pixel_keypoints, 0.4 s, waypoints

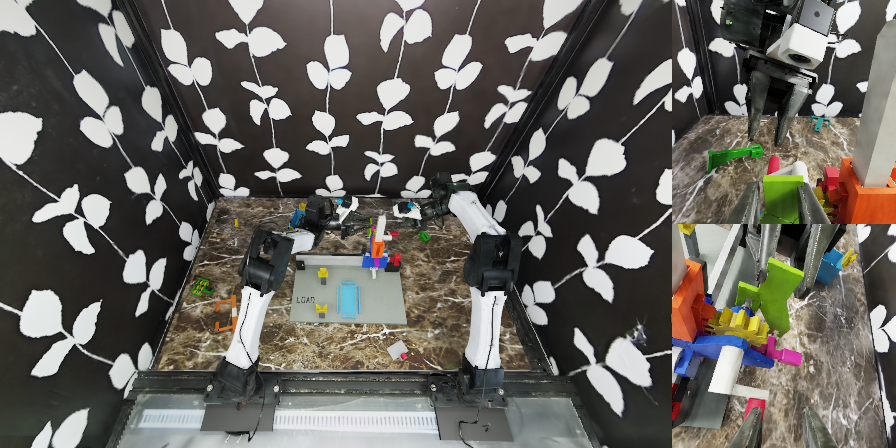R 209 -6 936, -77 31 56, -11 -93 36, 25. L 105 -3 910, 100 2 0, -2 74 -67, 24. Camera 883, 1 -63 -77

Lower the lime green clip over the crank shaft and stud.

R594480500561504502559490498 L496500506532504515531498498
